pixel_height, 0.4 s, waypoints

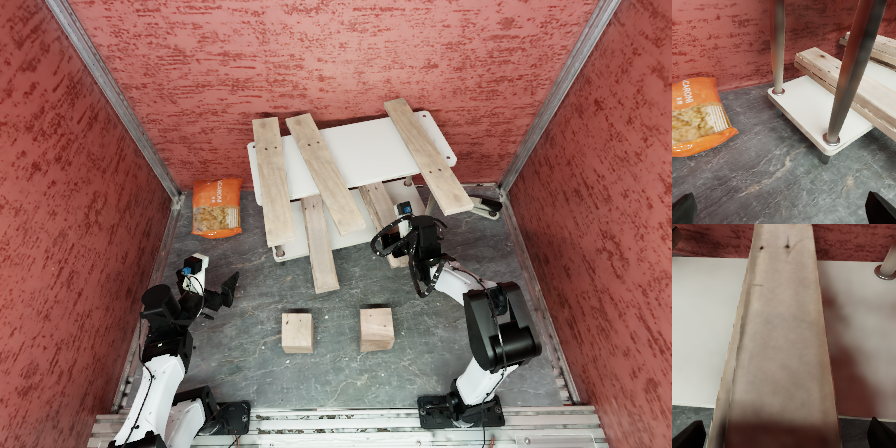R 162 885 564, -26 55 79, 95 0 31, 91. L -309 816 405, 34 27 90, 94 -1 -35, 93. Camera 1005, -1 83 56, 100 2 0

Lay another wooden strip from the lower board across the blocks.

R397233116499501499461 L219271190500500500499
